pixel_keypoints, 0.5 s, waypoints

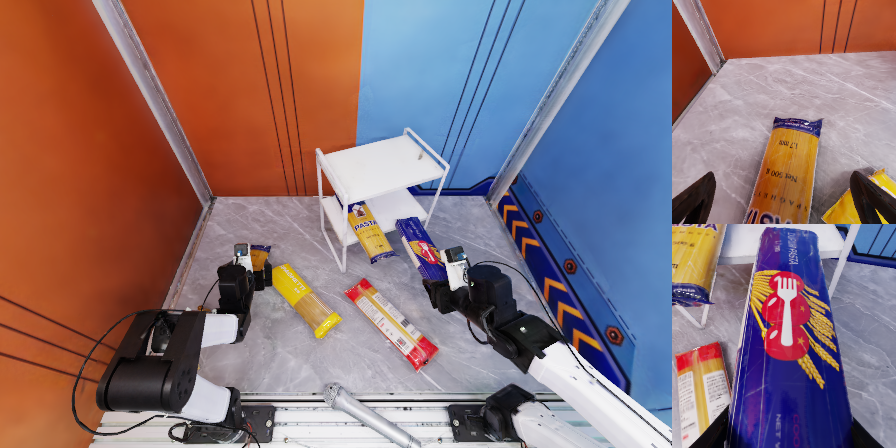R 260 142 692, -22 -23 95, 96 -22 17, 61. L -262 119 821, -14 -46 88, 99 -2 14, 96. Camera 792, -1 -65 -76

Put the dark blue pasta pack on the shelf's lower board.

R626586520587551515601546506 L407599500433558500394560500
